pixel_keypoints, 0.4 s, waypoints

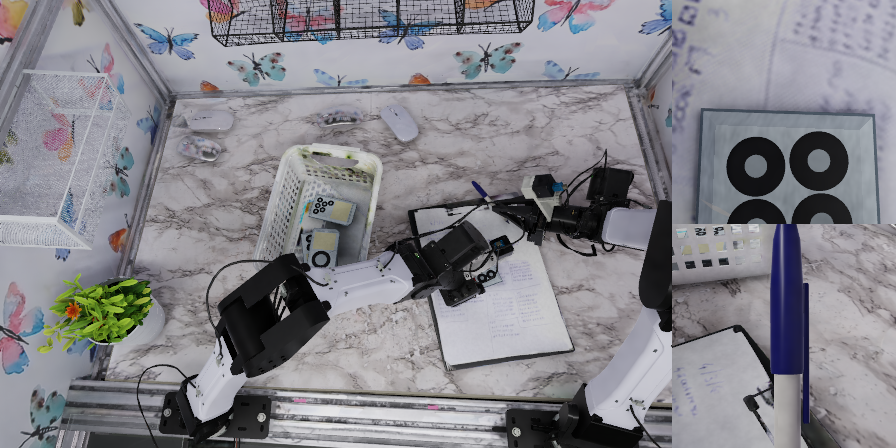R 319 -32 854, -87 -20 46, 39 -85 36, 7. L 258 101 844, 63 14 76, 32 85 -42, 57. Camera 854, -11 -41 -90

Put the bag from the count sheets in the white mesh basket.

R723441489659463528661451526 L591561426630584442610539437
